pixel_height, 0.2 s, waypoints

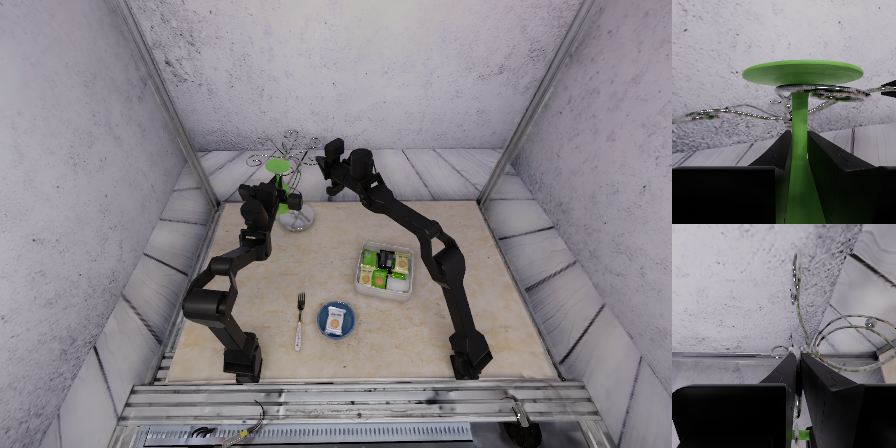R -55 541 746, -71 1 70, 1 100 0, 2. L -183 571 687, 17 -24 96, 98 10 -14, 9. Camera 878, 0 75 66, 100 0 0

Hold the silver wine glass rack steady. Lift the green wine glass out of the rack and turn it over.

R319159337500500500498 L279176310498499496491
